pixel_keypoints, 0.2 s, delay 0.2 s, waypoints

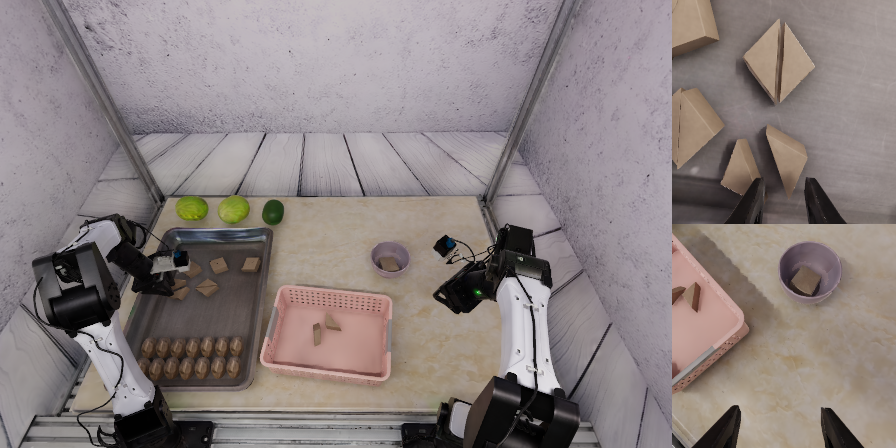R 249 145 802, -35 23 91, 78 -47 42, 55. L -457 175 983, 37 62 69, 20 67 -71, 26. Camera 887, -2 -67 -74

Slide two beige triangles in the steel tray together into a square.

R649590499598611498622582501 L312554502340606502335571522
